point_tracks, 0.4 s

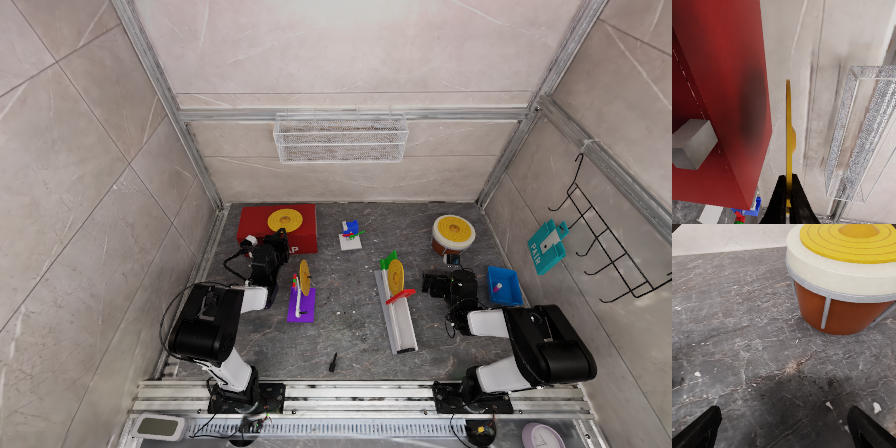R 353 176 949, 0 -33 94, 100 6 2, 95. L -179 27 921, 10 -68 72, 1 -73 -69, 3. Camera 901, 0 -64 -77
0: (452.8, 295.4, 0.835)
1: (422.3, 274.4, 0.947)
2: (455.3, 276.4, 0.950)
10: (273.0, 260.2, 0.834)
11: (282.0, 229.7, 0.913)
12: (282.8, 234.5, 0.929)

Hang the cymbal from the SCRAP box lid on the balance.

0: (452.8, 295.4, 0.835)
1: (422.3, 274.4, 0.947)
2: (455.3, 276.3, 0.950)
10: (273.2, 260.2, 0.834)
11: (282.2, 229.8, 0.913)
12: (282.9, 234.0, 0.927)
